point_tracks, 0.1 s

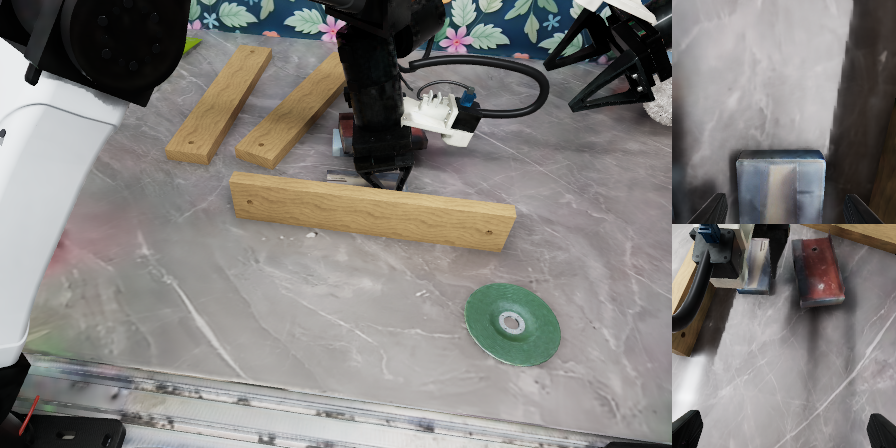R 283 -175 554, -76 44 48, 0 -74 68, 92. L 71 -63 592, 22 69 69, -5 71 -70, 68. Camera 419, 2 -68 -73
0: (677.9, 14.9, 0.496)
1: (584.8, 106.1, 0.516)
2: (553.0, 57.9, 0.592)
10: (375.8, 93.9, 0.509)
11: (391.5, 198.4, 0.561)
12: (389.4, 155.1, 0.622)

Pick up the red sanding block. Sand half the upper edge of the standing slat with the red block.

0: (678.0, 15.0, 0.496)
1: (585.1, 106.3, 0.515)
2: (552.9, 57.9, 0.592)
10: (352.7, 35.7, 0.458)
11: (388.6, 152.7, 0.507)
12: (389.0, 108.9, 0.567)
